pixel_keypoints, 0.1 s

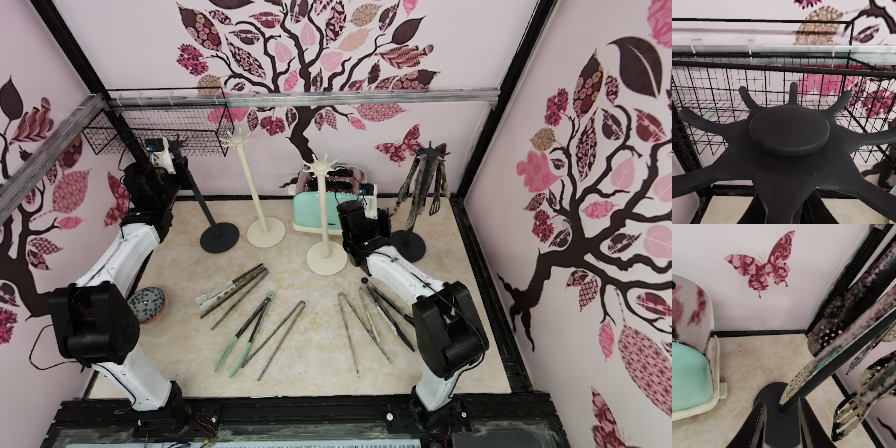R 132 -34 868, 47 -46 75, 86 5 -51, 25. L -429 -174 844, -2 -72 69, 100 -3 0, 19. Camera 883, -2 -64 -77

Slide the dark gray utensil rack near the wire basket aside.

R529524490533500505550497504 L311441461326393455318395453
